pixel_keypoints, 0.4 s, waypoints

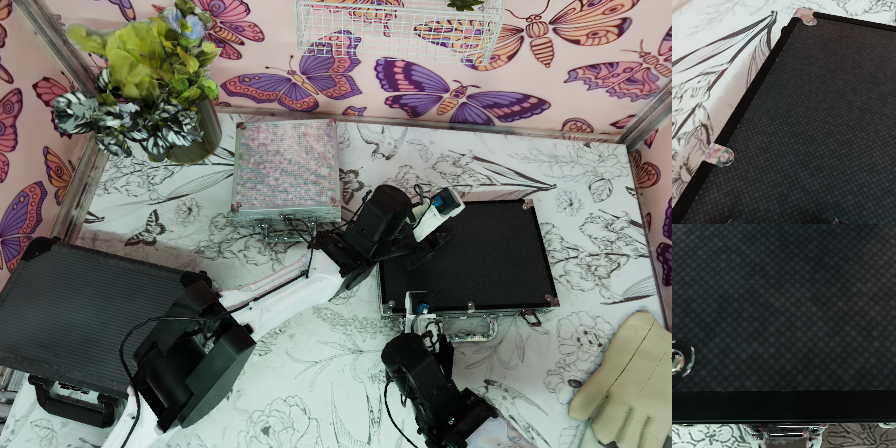R 125 183 737, -3 -34 94, 100 -3 1, 8. L 188 7 766, 82 -14 55, 39 85 -36, 37. Camera 775, -1 -42 -91

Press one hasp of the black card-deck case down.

R586713517565647515577646515 L551532524605541528589499532
